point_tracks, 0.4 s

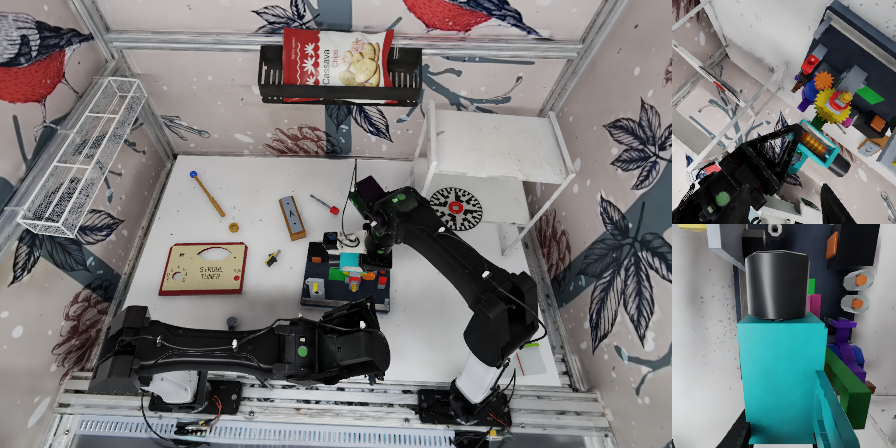R 74 88 851, -17 49 85, 7 -86 51, 36. L 50 163 739, 36 -36 86, -78 38 49, 45. Camera 932, 0 -54 -84
0: (381.7, 238.1, 0.749)
1: (367.3, 272.9, 0.837)
2: (368.0, 251.0, 0.866)
10: (340.0, 342.2, 0.636)
11: (347.9, 308.6, 0.755)
12: (374.2, 299.8, 0.724)

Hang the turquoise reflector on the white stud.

0: (380.9, 238.4, 0.761)
1: (368.6, 267.3, 0.856)
2: (368.9, 259.7, 0.867)
10: (340.0, 342.2, 0.636)
11: (348.0, 308.5, 0.755)
12: (374.1, 299.8, 0.724)
